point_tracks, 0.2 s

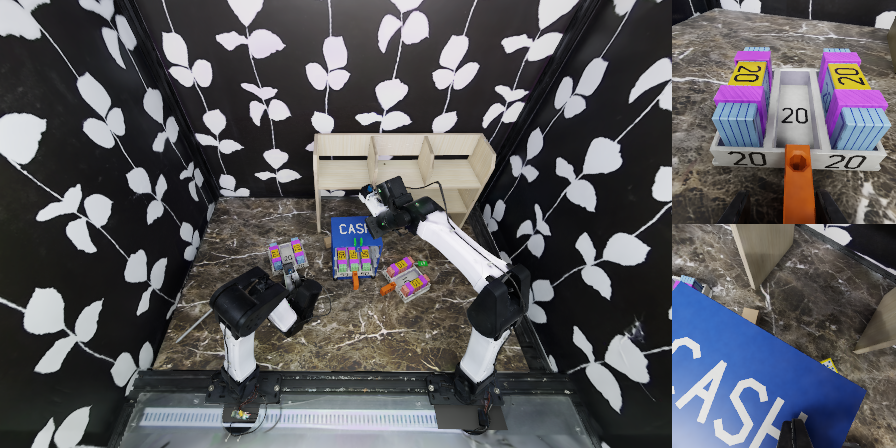R 110 3 859, -34 12 93, 83 -43 36, 2. L -158 187 960, -33 -44 83, 94 -26 23, 40. Camera 883, 1 -64 -77
0: (391.0, 219.6, 0.748)
1: (368.2, 226.5, 0.856)
2: (373.6, 223.5, 0.863)
10: (298.4, 300.6, 0.860)
11: (299.3, 274.8, 0.967)
12: (282.6, 280.1, 0.953)

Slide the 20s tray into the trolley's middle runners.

0: (390.7, 220.6, 0.749)
1: (368.1, 228.3, 0.857)
2: (373.8, 225.2, 0.865)
10: (299.7, 300.1, 0.865)
11: (301.6, 274.8, 0.973)
12: (284.8, 279.7, 0.960)
